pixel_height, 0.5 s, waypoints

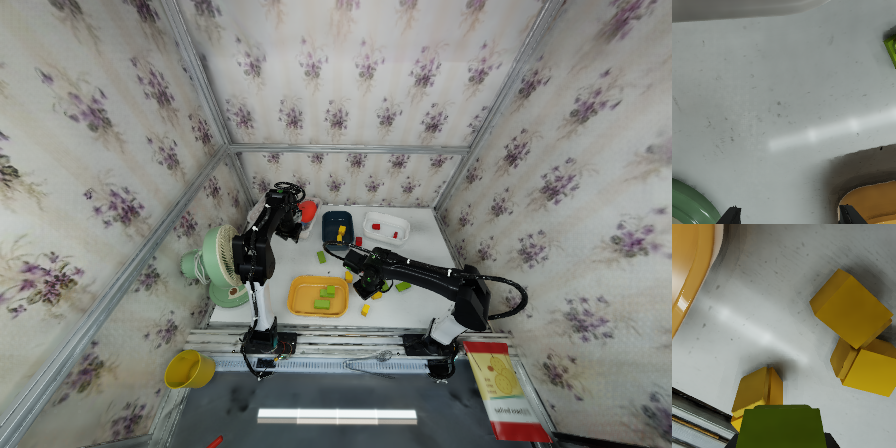R 130 750 304, 1 100 2, 82 -2 57, 31. L -186 699 523, 1 100 -1, 96 -1 -28, 43. Camera 854, 1 75 66, 100 -2 0

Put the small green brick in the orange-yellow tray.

R331297103498564502469 L291240155500500500499
